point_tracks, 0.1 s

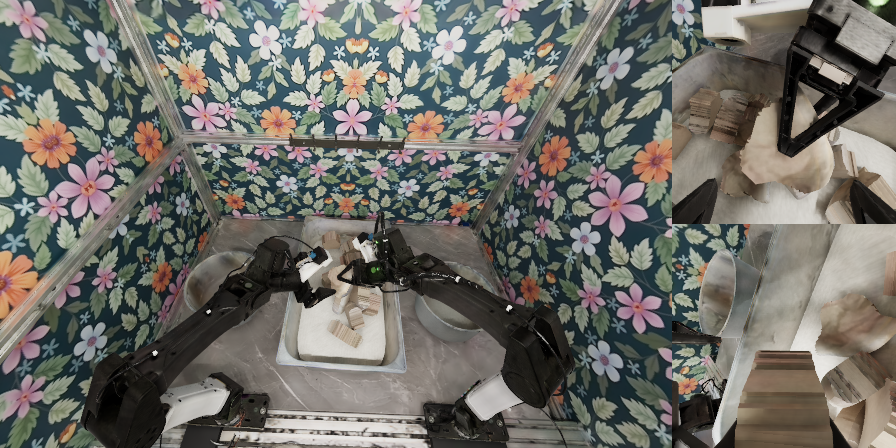R 30 154 762, -75 27 61, 66 26 70, 37. L -31 149 730, 79 9 61, 38 72 -59, 88. Camera 865, 1 -69 -72
0: (382.2, 271.0, 0.689)
1: (340.0, 276.4, 0.742)
2: (352.5, 278.8, 0.782)
10: (285.5, 280.1, 0.656)
11: (332.1, 295.3, 0.698)
12: (318.3, 262.6, 0.761)

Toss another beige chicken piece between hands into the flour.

0: (382.1, 270.0, 0.687)
1: (339.6, 274.9, 0.740)
2: (351.7, 277.2, 0.780)
10: (285.7, 280.1, 0.658)
11: (332.4, 295.0, 0.700)
12: (318.1, 262.2, 0.764)
